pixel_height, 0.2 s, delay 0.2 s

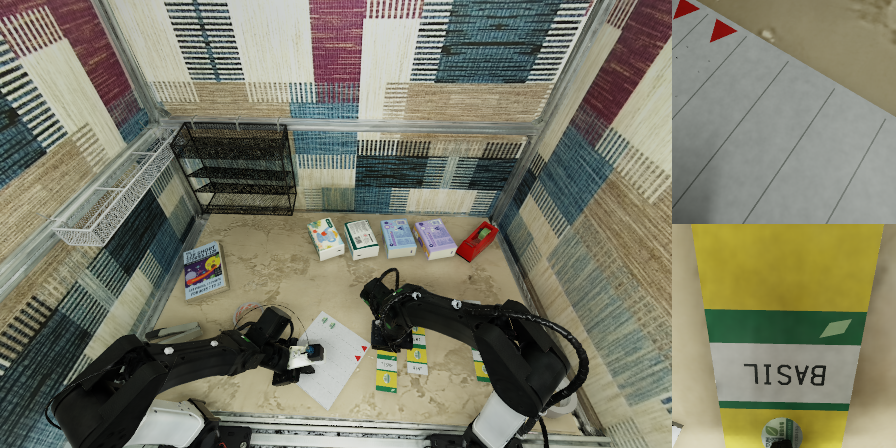R 133 816 320, -1 100 1, 99 1 -12, 0. L -75 818 263, 66 75 -2, -3 1 -100, 0. Camera 834, -1 72 69, 100 1 0

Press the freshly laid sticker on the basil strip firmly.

R389343050498501498500 L308372010498499503500
